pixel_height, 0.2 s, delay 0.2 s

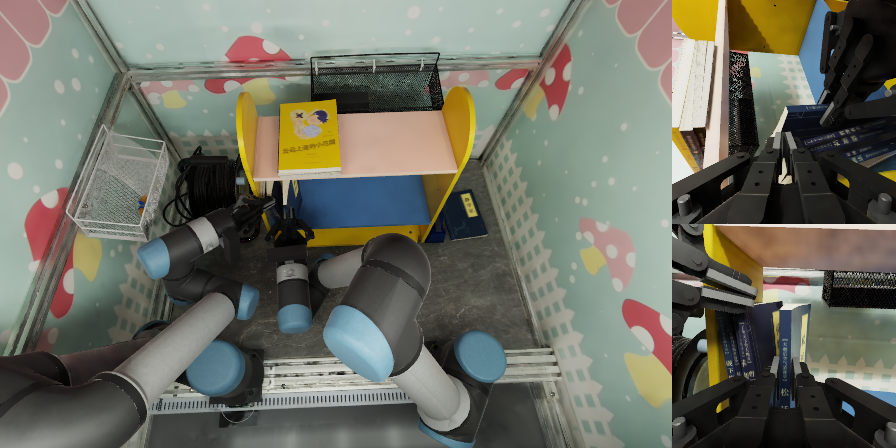R -116 800 464, -12 0 99, 99 -4 12, 9. L -163 736 459, 71 27 65, -16 96 -22, 4. Camera 1075, 1 88 48, 100 -1 0

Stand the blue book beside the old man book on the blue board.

R290216274500500500515 L267203339500500500499
